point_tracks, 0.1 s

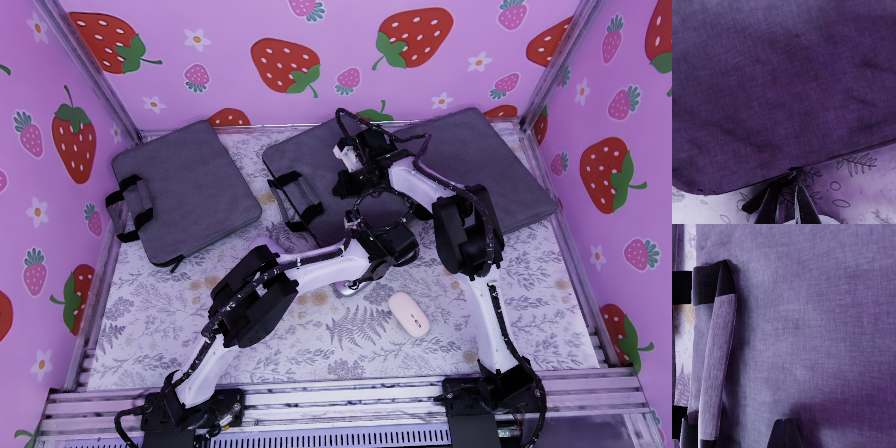R 2 -84 1042, -62 20 76, 75 -14 65, 0. L 48 81 974, -13 -1 99, 97 -20 13, 11. Camera 910, -2 -49 -87
0: (368.4, 177.8, 0.951)
1: (334.0, 191.6, 1.036)
2: (339.8, 190.9, 1.049)
10: (366.1, 262.7, 0.855)
11: (362.0, 256.1, 0.976)
12: (349.6, 258.8, 0.972)

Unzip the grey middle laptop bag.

0: (372.0, 186.3, 0.963)
1: (339.0, 200.9, 1.050)
2: (344.8, 200.2, 1.062)
10: (354.4, 267.7, 0.845)
11: (351.2, 260.7, 0.965)
12: (340.4, 263.0, 0.962)
